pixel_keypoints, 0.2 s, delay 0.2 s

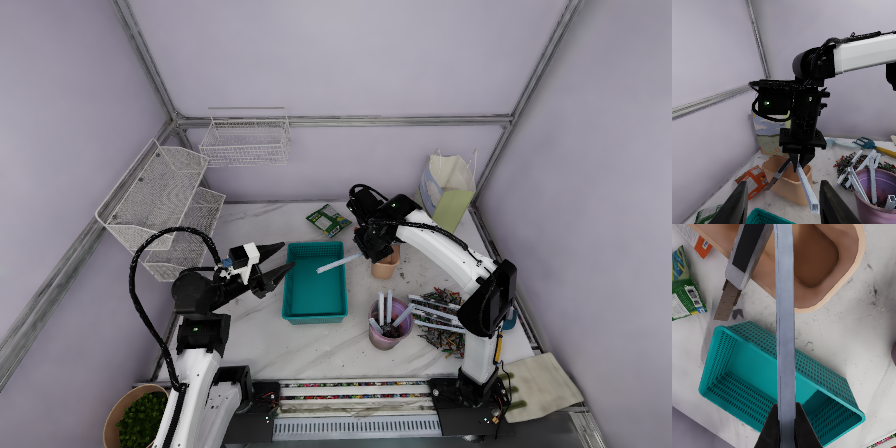R 90 83 806, -12 43 90, 49 81 -32, 9. L -112 69 601, 86 -47 22, 51 77 -38, 45. Camera 877, 0 -65 -76

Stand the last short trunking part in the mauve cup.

R557507463542534461545543461 L438578596492565561479525559
